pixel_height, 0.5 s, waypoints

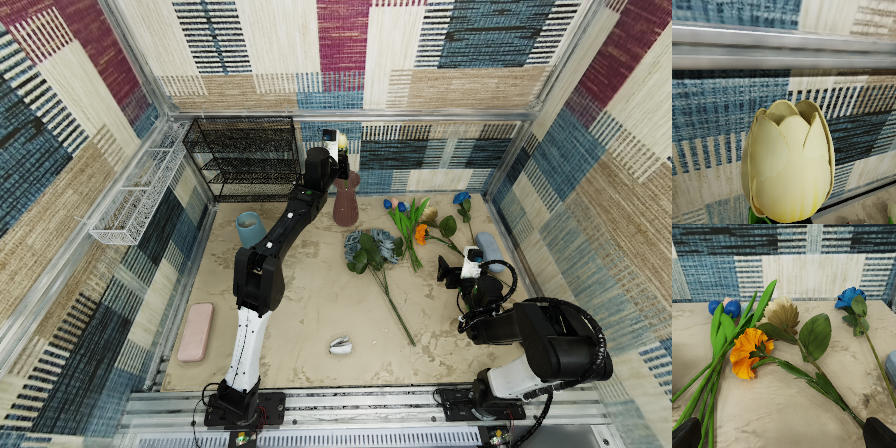R 360 765 462, -3 18 98, 100 3 2, 91. L 12 557 723, 39 10 92, 92 -12 -38, 5. Camera 870, -1 78 62, 100 2 0

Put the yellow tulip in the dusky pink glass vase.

R456259105 L342162272497501495495
